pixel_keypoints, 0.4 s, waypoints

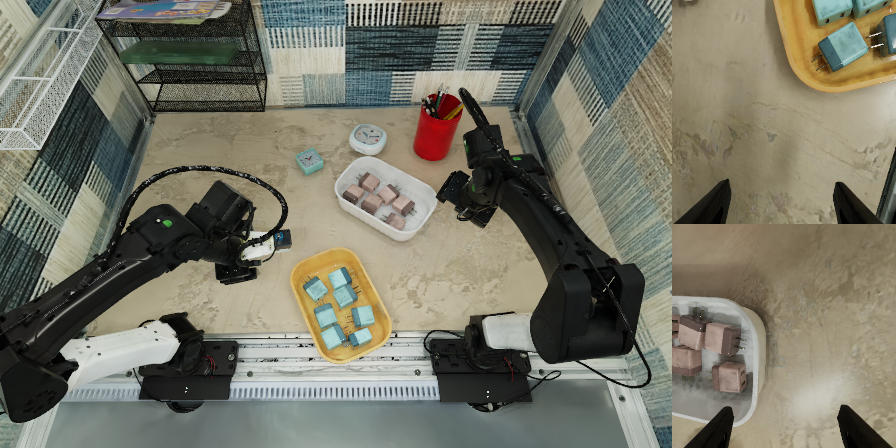R 267 -39 850, -1 17 99, 83 56 -8, 67. L -169 65 786, 27 22 94, 15 95 -26, 67. Camera 860, -2 -52 -86

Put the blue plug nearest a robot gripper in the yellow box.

R640449503600449502636483505 L388532513422577512416511512
